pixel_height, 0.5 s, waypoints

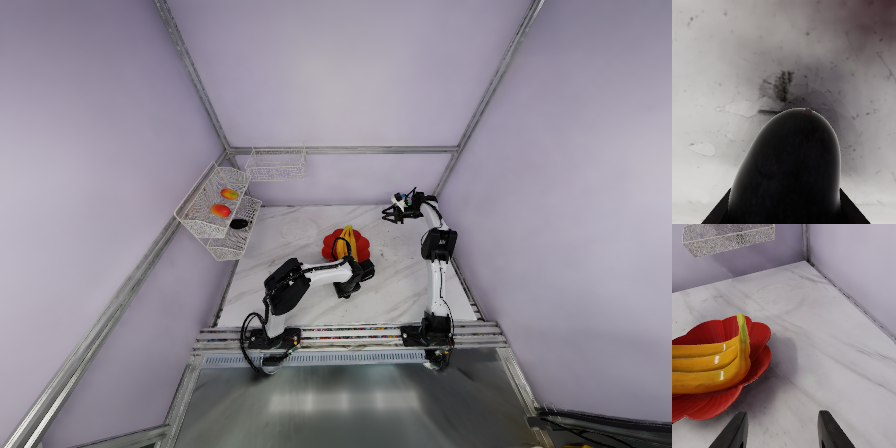R 252 715 660, -95 28 12, 17 16 97, 42. L 38 841 311, -9 99 8, 92 6 38, 51. Camera 872, 0 77 64, 100 0 0

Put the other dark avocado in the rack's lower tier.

R385215156500500500501 L335281097500526515458
